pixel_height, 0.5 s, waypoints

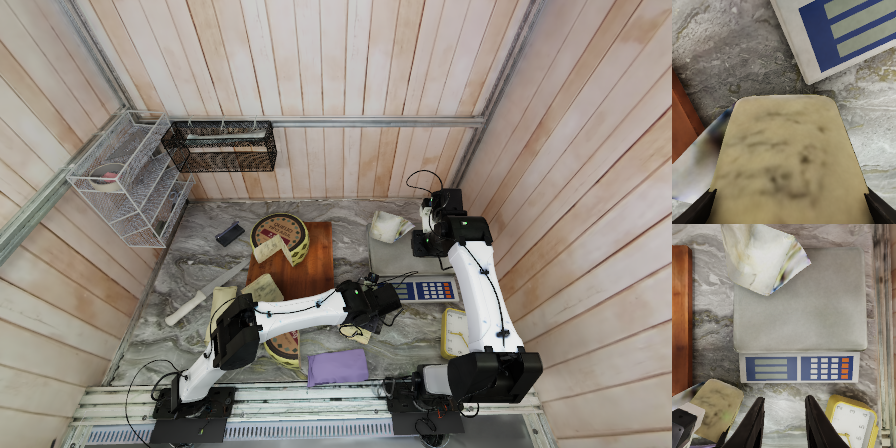R 238 632 436, -2 89 46, 100 1 1, 27. L 76 813 320, 12 93 34, 92 2 -38, 86. Camera 890, 0 77 63, 100 0 0

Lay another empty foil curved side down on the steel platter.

R423247258500500500499 L362310111499501502498
